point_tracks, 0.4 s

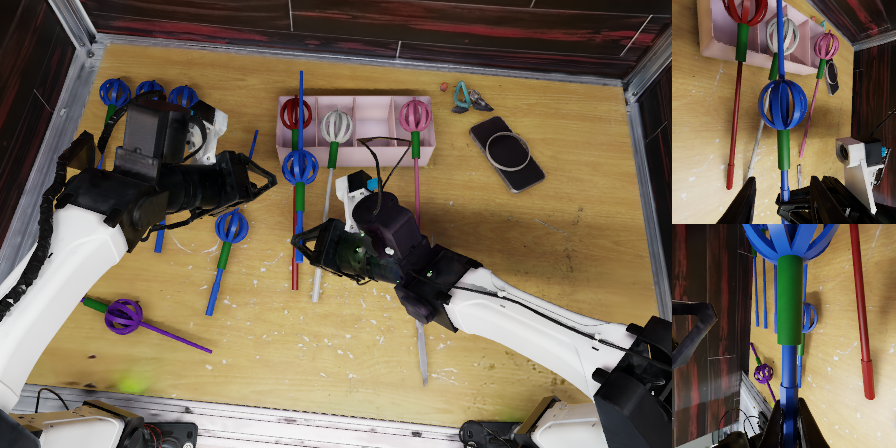R -51 27 748, -79 -14 60, 54 32 78, 11. L -109 -56 723, 63 -9 77, 74 -25 -63, 39. Camera 846, 2 -40 -92
0: (368.6, 256.2, 0.676)
1: (295.1, 239.0, 0.736)
2: (307.5, 245.0, 0.760)
10: (187.4, 187.4, 0.630)
11: (272.9, 178.4, 0.704)
12: (246.3, 190.8, 0.741)

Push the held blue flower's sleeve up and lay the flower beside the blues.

0: (365.7, 249.5, 0.667)
1: (290.3, 228.1, 0.721)
2: (301.2, 233.4, 0.745)
10: (188.7, 184.0, 0.625)
11: (276.2, 174.2, 0.696)
12: (249.4, 186.5, 0.735)
